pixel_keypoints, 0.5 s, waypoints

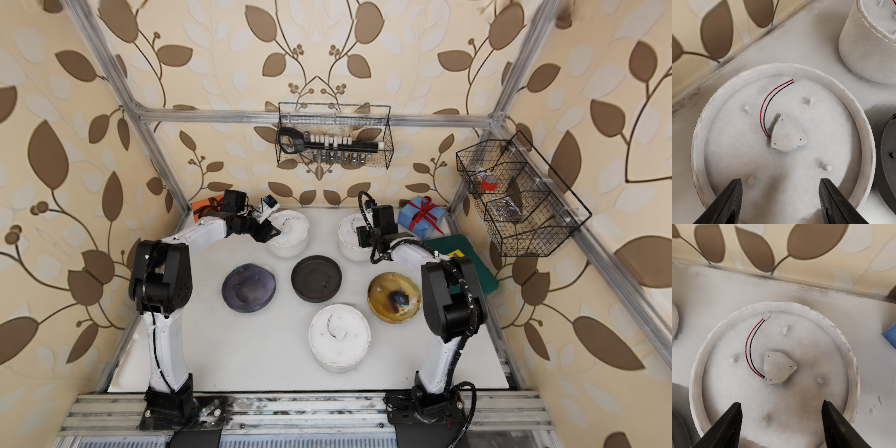R 109 27 962, -19 -11 98, 97 -17 17, 58. L -224 14 981, 53 9 84, 68 55 -48, 56. Camera 863, 2 -66 -75

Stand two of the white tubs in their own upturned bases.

R543520500522515501541509499 L410499497444514495430493499
